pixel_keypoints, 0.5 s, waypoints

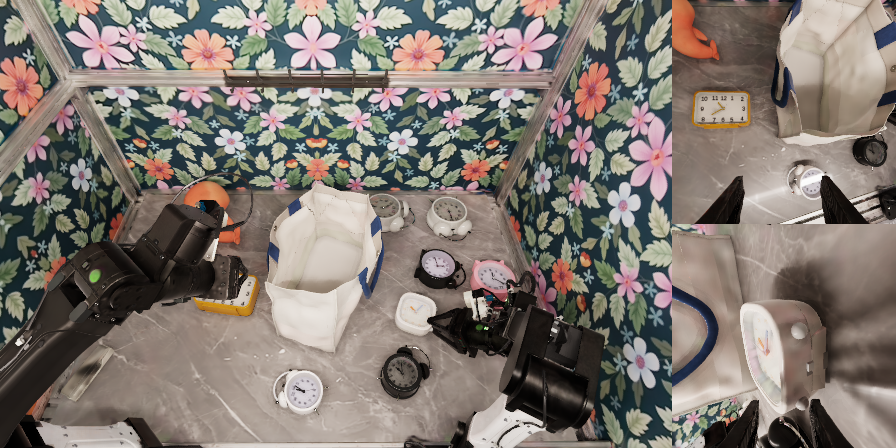R 232 238 909, -73 1 69, 48 73 49, 36. L -185 83 671, 24 6 97, 97 5 -25, 52. Camera 900, 0 -64 -77

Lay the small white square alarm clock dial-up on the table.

R670666444609639445619666451 L341596494405595496363589495
